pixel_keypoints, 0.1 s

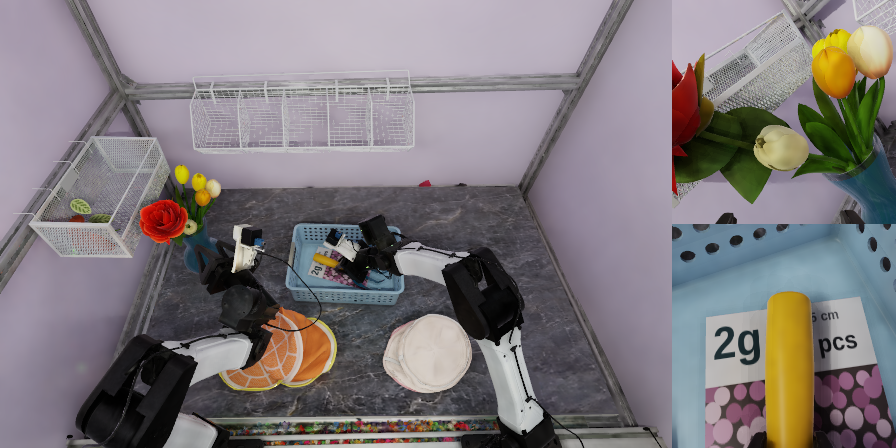R 12 116 1022, -63 23 74, 41 -71 58, 19. L -260 51 763, -69 -63 35, 52 -9 85, 50. Camera 892, -1 -63 -78

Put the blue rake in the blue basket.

R535550499502565504506557494 L410597500391533504361541497
